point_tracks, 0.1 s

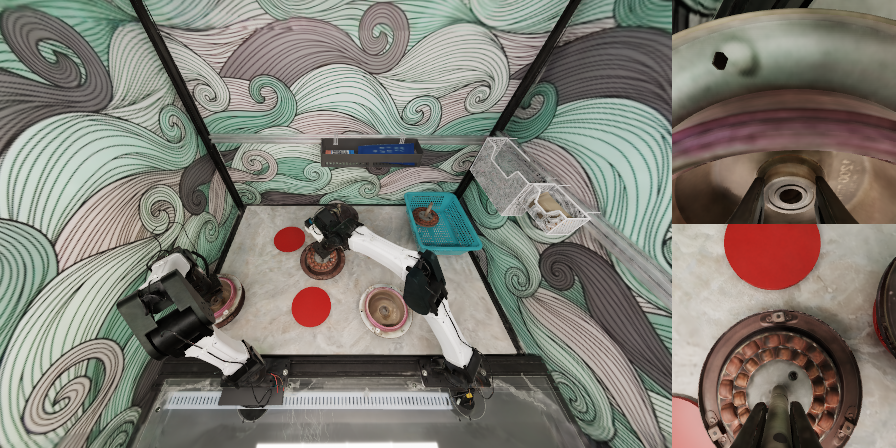R -59 96 804, -37 30 88, 68 -56 48, 15. L -432 270 725, 3 69 73, 75 -50 44, 36. Camera 795, 0 -65 -76
0: (331.6, 241.4, 0.698)
1: (317.9, 251.1, 0.795)
2: (324.2, 245.6, 0.812)
10: (197.5, 283.5, 0.638)
11: (223.0, 294.3, 0.738)
12: (207.2, 304.7, 0.713)

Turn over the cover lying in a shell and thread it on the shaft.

0: (331.6, 241.4, 0.698)
1: (319.2, 249.9, 0.799)
2: (322.9, 246.7, 0.809)
10: (193.4, 281.4, 0.618)
11: (214.4, 294.4, 0.713)
12: (208.6, 298.2, 0.705)
